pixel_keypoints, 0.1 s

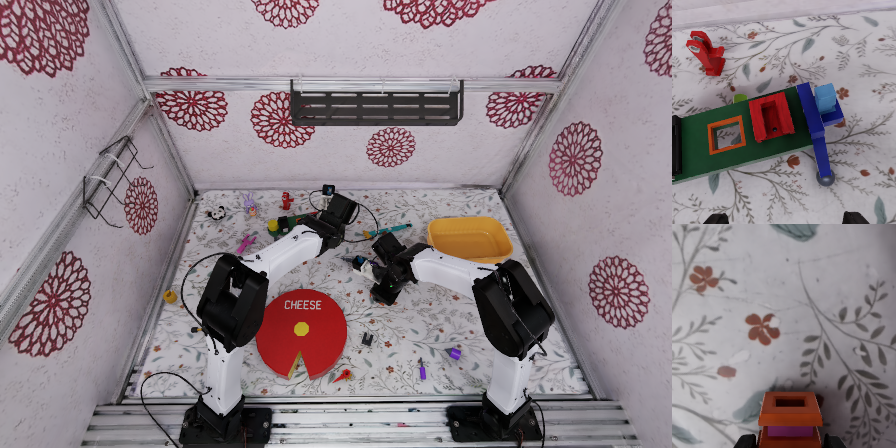R 127 200 949, -22 51 83, 55 -64 53, 32. L -38 1 955, -14 -15 98, 99 7 15, 53. Camera 885, 0 -64 -77

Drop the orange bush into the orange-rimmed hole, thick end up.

R561572478540604483548590477 L481534397508520394479505417
